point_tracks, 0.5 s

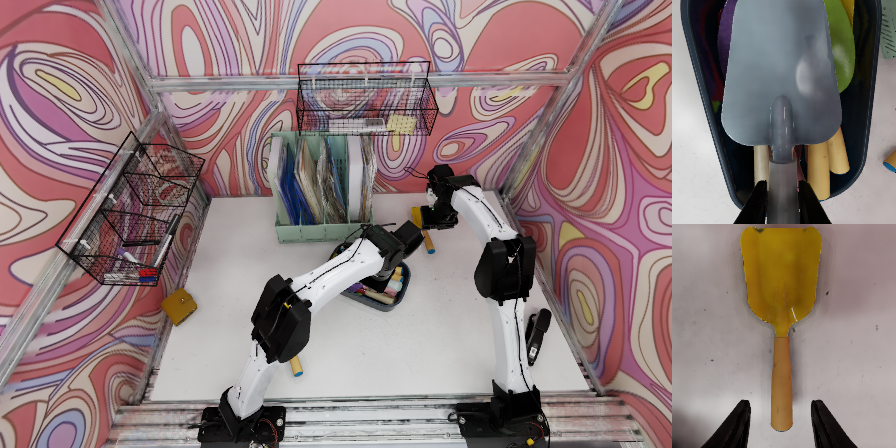R 308 9 1004, 2 42 91, 100 -5 0, 43. L 108 144 844, 2 38 93, 49 -81 32, 21. Camera 872, -2 -63 -78
0: (442.6, 209.4, 0.895)
1: (422.1, 227.2, 1.004)
2: (441.6, 226.2, 1.004)
10: (381.4, 266.0, 0.733)
11: (379.4, 270.8, 0.851)
12: (372.7, 283.8, 0.838)

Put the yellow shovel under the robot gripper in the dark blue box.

0: (435.4, 223.4, 0.963)
1: (416.8, 239.4, 1.070)
2: (435.3, 238.4, 1.071)
10: (378.5, 276.5, 0.773)
11: (376.0, 282.6, 0.888)
12: (372.0, 289.9, 0.880)
